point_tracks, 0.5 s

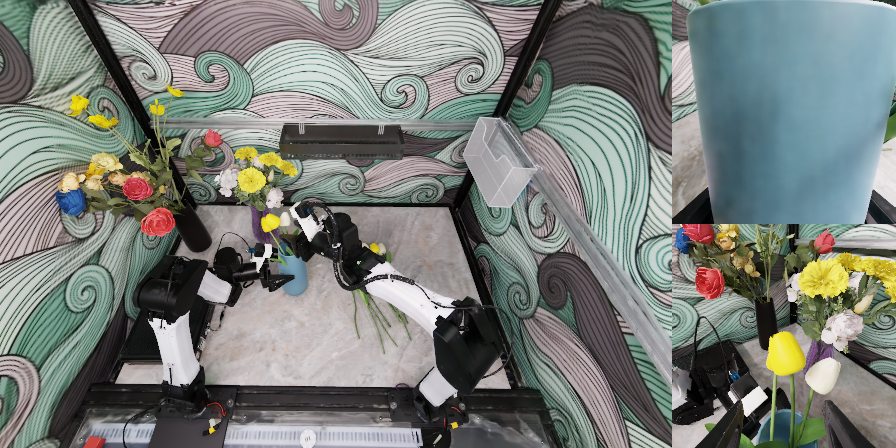R -121 17 753, -82 -29 50, 56 -60 57, 55. L -147 130 892, 98 -14 15, 21 72 -66, 86. Camera 886, 0 -66 -75
0: (326.5, 245.2, 0.694)
1: (280.9, 239.1, 0.732)
2: (299.4, 221.9, 0.775)
10: (250.5, 271.5, 0.875)
11: (291.1, 279.5, 0.857)
12: (287.8, 251.8, 0.927)

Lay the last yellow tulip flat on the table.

0: (304.2, 233.6, 0.723)
1: (261.5, 227.6, 0.761)
2: (280.4, 211.7, 0.804)
10: (250.5, 271.5, 0.875)
11: (290.8, 277.1, 0.863)
12: (288.0, 253.7, 0.922)
